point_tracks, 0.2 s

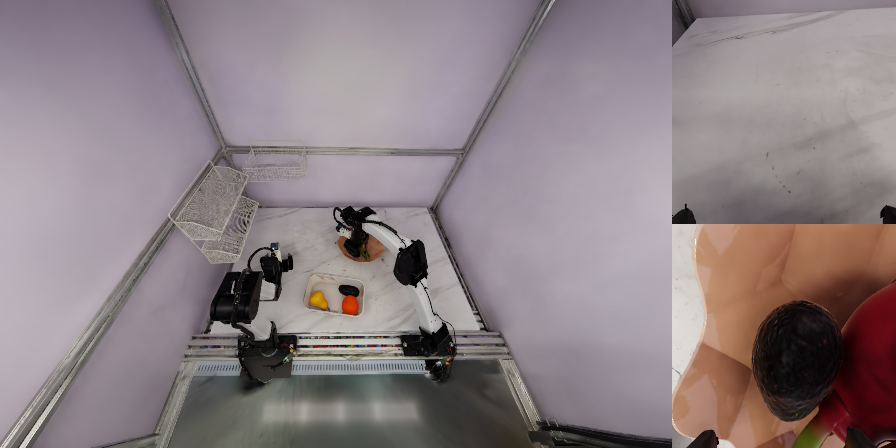R 92 116 947, -2 59 81, 65 -61 46, 64. L -277 153 950, -14 -41 90, 99 -2 15, 93. Camera 890, 2 -64 -77
0: (357.9, 234.6, 0.850)
1: (349.8, 254.1, 0.928)
2: (360.3, 242.4, 0.967)
10: (275.3, 271.5, 0.843)
11: (290.6, 255.3, 0.959)
12: (266.5, 256.3, 0.942)

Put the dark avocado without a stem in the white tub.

0: (359.3, 233.4, 0.837)
1: (349.1, 250.7, 0.923)
2: (359.3, 239.8, 0.957)
10: (275.3, 271.5, 0.842)
11: (290.6, 255.2, 0.959)
12: (266.5, 256.3, 0.942)
